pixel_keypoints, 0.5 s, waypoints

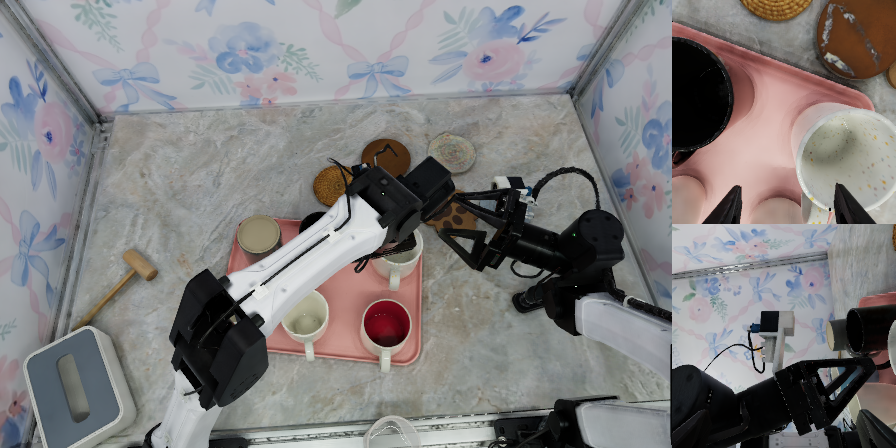R 184 -9 693, -93 -34 17, -5 56 83, 92. L 62 31 766, -5 18 98, 97 -23 9, 54. Camera 834, 0 -46 -89

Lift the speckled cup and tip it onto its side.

R704531470642452448614512466 L545510493549517496510531492
